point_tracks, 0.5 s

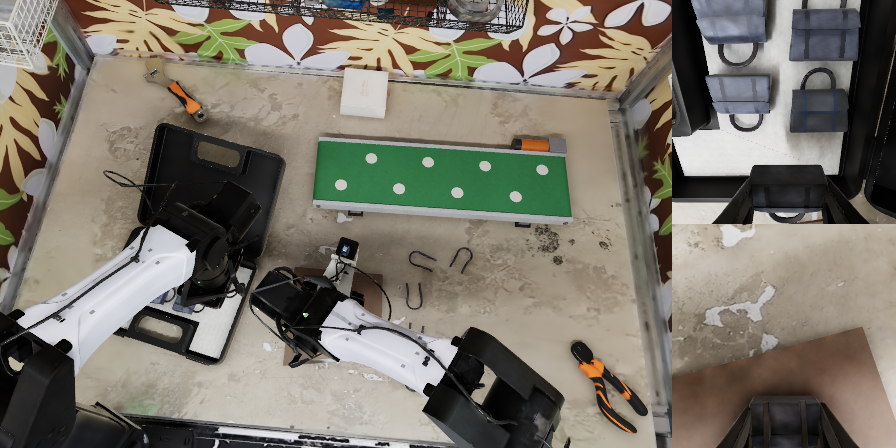R 4 122 869, 18 -13 98, 94 31 -13, 45. L -198 99 830, -12 35 93, 31 -88 37, 45. Camera 875, 1 -37 -93
0: (324.1, 315.6, 0.752)
1: (320.7, 288.2, 0.873)
2: (355.7, 300.5, 0.864)
10: (207.6, 263.9, 0.718)
11: (224.2, 266.0, 0.841)
12: (208.6, 301.8, 0.818)

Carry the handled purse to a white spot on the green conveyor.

0: (332.4, 288.7, 0.728)
1: (326.5, 265.7, 0.848)
2: (357.6, 273.4, 0.843)
10: (207.6, 263.9, 0.718)
11: (223.2, 268.0, 0.840)
12: (209.5, 299.6, 0.819)
